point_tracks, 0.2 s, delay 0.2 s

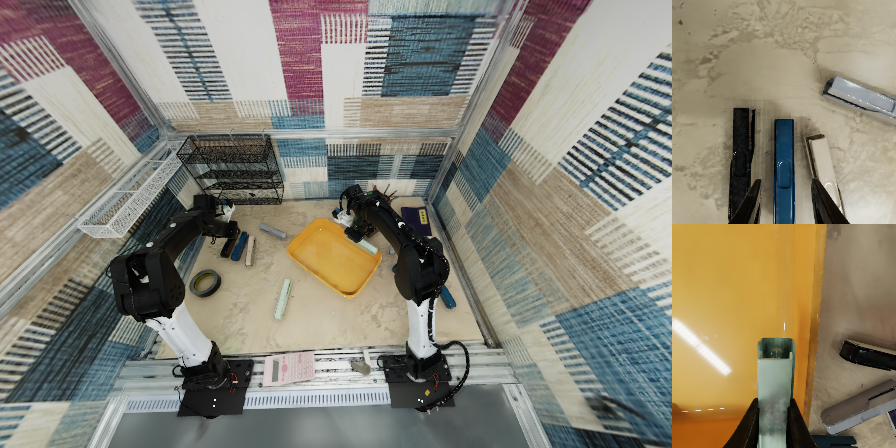R 78 52 815, -7 48 87, 62 -66 42, 20. L -426 32 861, 4 17 98, 100 4 -5, 34. Camera 794, -1 -63 -78
0: (361.0, 222.1, 0.710)
1: (352.7, 240.5, 0.806)
2: (358.6, 233.6, 0.823)
10: (216.1, 227.2, 0.743)
11: (240.2, 231.9, 0.860)
12: (227.5, 231.3, 0.863)

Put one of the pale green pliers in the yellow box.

0: (360.6, 222.6, 0.712)
1: (353.7, 239.2, 0.813)
2: (356.6, 235.7, 0.821)
10: (216.1, 227.2, 0.743)
11: (240.1, 231.9, 0.860)
12: (227.6, 231.3, 0.863)
